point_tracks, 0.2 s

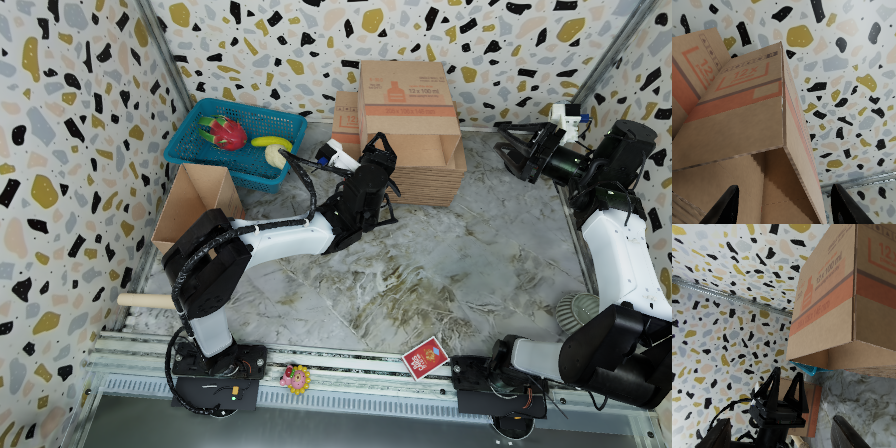R 319 -161 689, -75 -51 41, 27 33 90, 60. L 84 -165 777, 18 -82 54, 32 -47 -82, 53. Camera 859, 1 -52 -86
0: (568.1, 167.5, 0.639)
1: (506.9, 127.4, 0.653)
2: (500.9, 150.1, 0.725)
10: (367.8, 190.2, 0.711)
11: (382.4, 135.7, 0.747)
12: (368.5, 157.6, 0.806)

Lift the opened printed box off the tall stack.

0: (568.0, 167.9, 0.643)
1: (507.1, 128.0, 0.656)
2: (501.1, 150.4, 0.729)
10: (381.6, 189.5, 0.712)
11: (385.5, 131.3, 0.742)
12: (374.6, 157.1, 0.809)
